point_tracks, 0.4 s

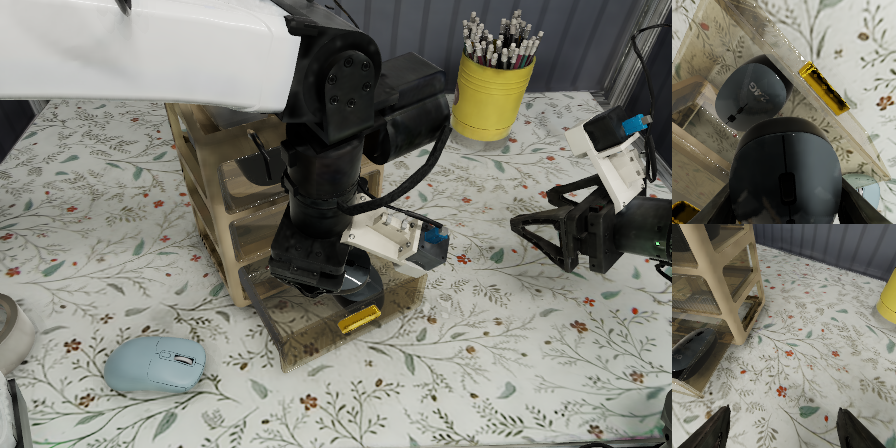R 232 -15 536, -63 -17 76, 74 -44 51, 72. L -17 39 498, -5 56 83, -25 80 -55, 62. Camera 497, 1 -71 -70
0: (663.4, 229.4, 0.445)
1: (519.1, 228.6, 0.513)
2: (561.4, 194.2, 0.559)
10: (322.9, 190.6, 0.398)
11: (308.5, 295.4, 0.475)
12: (330.0, 229.6, 0.520)

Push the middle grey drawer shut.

0: (663.2, 229.4, 0.445)
1: (518.8, 228.7, 0.512)
2: (561.3, 194.1, 0.560)
10: (326.4, 223.0, 0.427)
11: (290.9, 305.8, 0.506)
12: (311.1, 251.6, 0.546)
